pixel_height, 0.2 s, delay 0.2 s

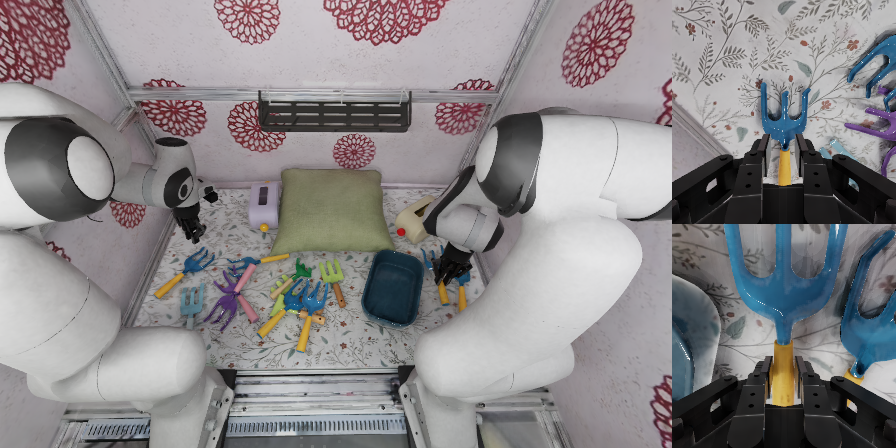R 353 825 443, -15 95 -26, 99 16 2, 19. L -447 740 546, -17 97 -15, 82 5 -56, 23. Camera 868, 1 78 63, 100 -1 0

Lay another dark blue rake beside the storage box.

R440281033503500501481 L192236129500500500499
